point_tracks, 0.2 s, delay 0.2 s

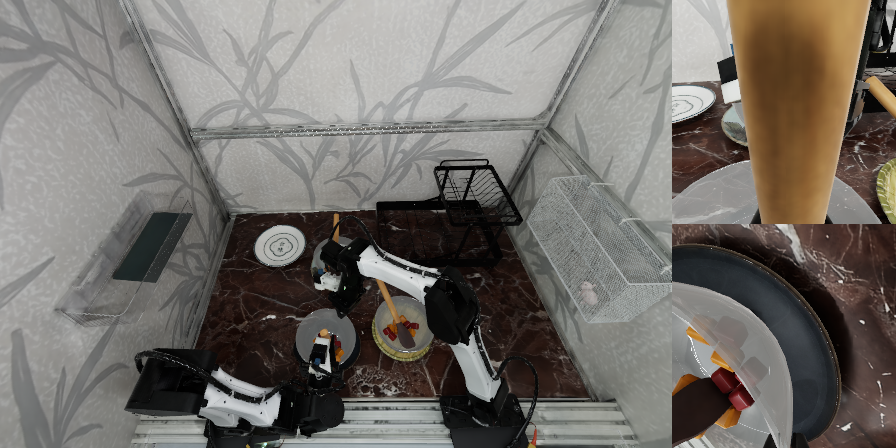R 17 262 856, -19 82 54, 59 -34 73, 6. L -19 297 751, 18 -70 69, 98 9 -16, 17. Camera 904, -4 -66 -75
0: (350.6, 284.2, 0.791)
1: (339.0, 316.0, 0.846)
2: (344.2, 310.9, 0.865)
10: (318.1, 390.9, 0.668)
11: (335.4, 340.9, 0.748)
12: (321.5, 338.6, 0.753)

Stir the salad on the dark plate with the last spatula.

0: (350.6, 284.3, 0.791)
1: (339.5, 315.6, 0.848)
2: (343.8, 311.4, 0.864)
10: (320.8, 368.8, 0.696)
11: (324.8, 321.1, 0.780)
12: (317.4, 321.8, 0.782)
